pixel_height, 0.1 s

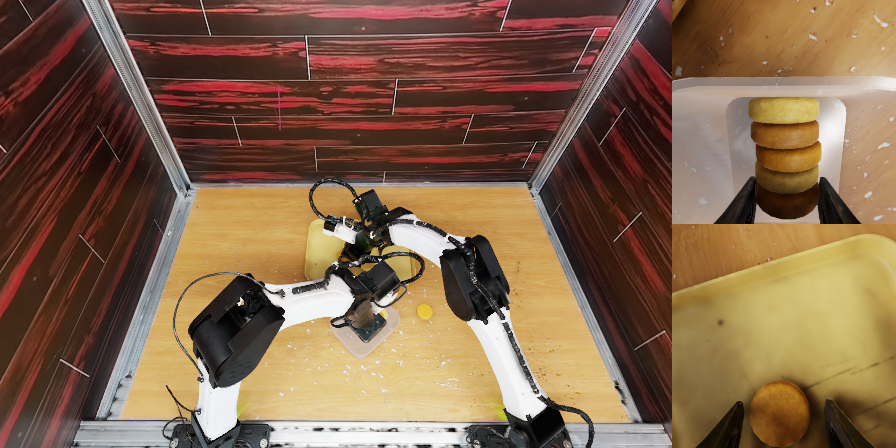R 16 863 582, -51 84 19, 34 0 94, 57. L 60 849 361, 17 97 15, 67 0 -75, 41. Camera 885, -1 78 62, 100 1 0

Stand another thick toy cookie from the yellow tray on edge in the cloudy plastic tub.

R345254019498501500501 L364326033500500500493
